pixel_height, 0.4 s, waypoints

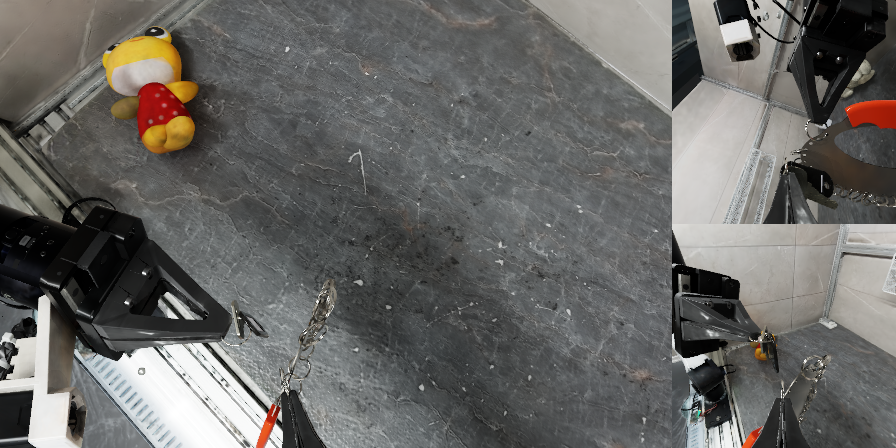R -28 392 -28, -30 17 94, 95 0 30, 1. L -87 373 32, 94 -4 -33, -8 94 -34, 2. Camera 750, 0 97 26, 100 0 0

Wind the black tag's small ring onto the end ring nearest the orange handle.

R295412356499499499499 L206321377499500500498
